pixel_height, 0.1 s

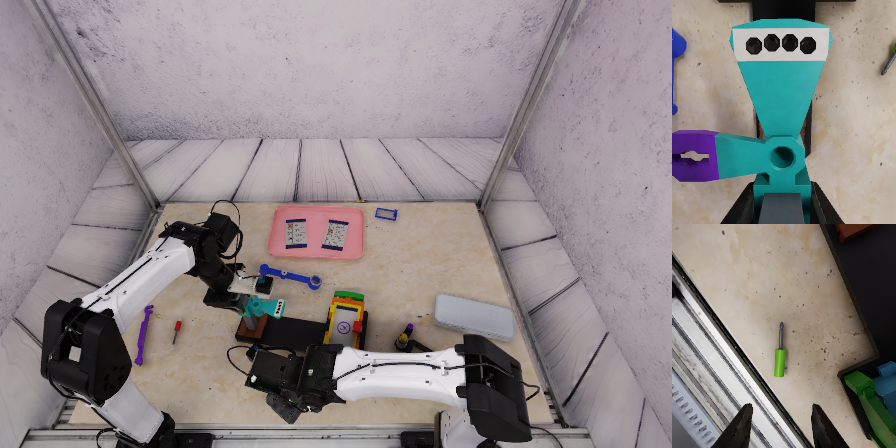R -102 776 223, -30 93 20, 58 1 81, 38. L -225 750 414, 29 96 -4, -16 1 -99, 32. Camera 892, 0 75 66, 100 0 0

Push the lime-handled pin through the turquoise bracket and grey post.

R291399088489504486499 L242303143500500500497
